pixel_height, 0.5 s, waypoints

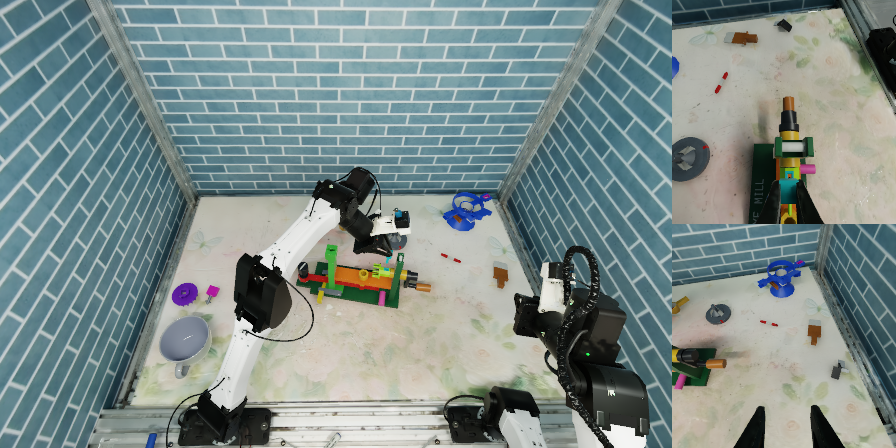R 395 619 313, 12 56 82, 99 1 -15, 32. L 135 688 480, 69 71 -15, -18 -3 -98, 12. Camera 903, 1 77 64, 100 -1 0

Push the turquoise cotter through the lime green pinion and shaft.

R531296291504503498501 L388252213497502500488
